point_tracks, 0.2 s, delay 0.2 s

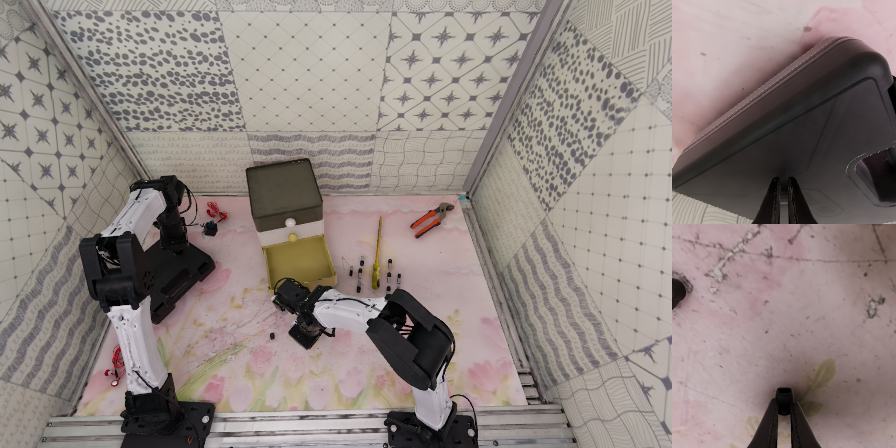R -76 300 894, -15 52 84, 60 -63 49, 11. L -468 79 971, -18 65 74, 34 75 -57, 8. Camera 908, 1 -61 -79
0: (311.8, 322.0, 0.793)
1: (304.5, 338.0, 0.887)
2: (311.7, 329.1, 0.902)
10: (170.6, 224.3, 0.882)
11: (178.9, 254.2, 0.963)
12: (178.3, 246.8, 0.979)

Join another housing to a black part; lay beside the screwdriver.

0: (311.6, 323.0, 0.742)
1: (300.3, 320.3, 0.853)
2: (305.3, 314.1, 0.859)
10: (168.6, 220.5, 0.805)
11: (195.5, 242.5, 0.907)
12: (193.5, 236.9, 0.916)
